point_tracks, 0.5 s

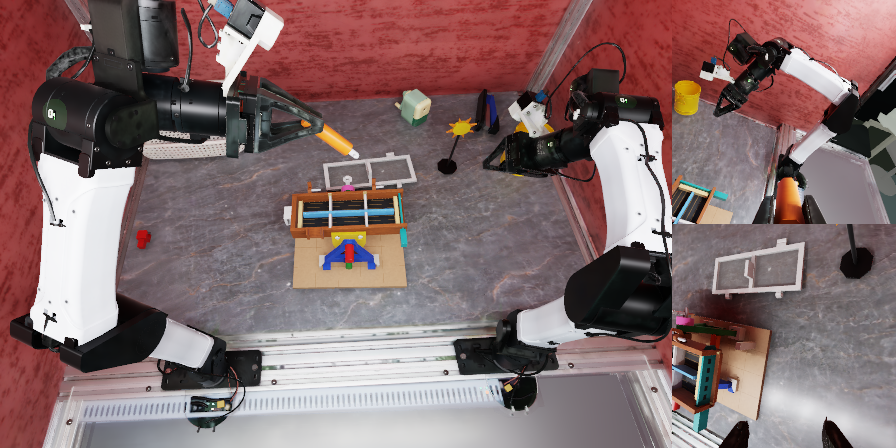R 313 -114 733, -44 10 89, 90 6 44, 39. L -29 -117 433, 98 7 20, 12 60 -79, 15. Camera 831, -2 -49 -87
0: (557.0, 148.2, 0.627)
1: (486.3, 163.4, 0.720)
2: (507.9, 167.3, 0.746)
10: (200.4, 108.0, 0.409)
11: (311.4, 127.4, 0.419)
12: (309.4, 115.5, 0.447)

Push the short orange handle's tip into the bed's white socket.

0: (557.1, 148.2, 0.626)
1: (486.2, 163.3, 0.720)
2: (508.1, 167.3, 0.746)
10: (160.7, 139.9, 0.426)
11: (269.1, 147.1, 0.455)
12: (266.6, 151.6, 0.474)
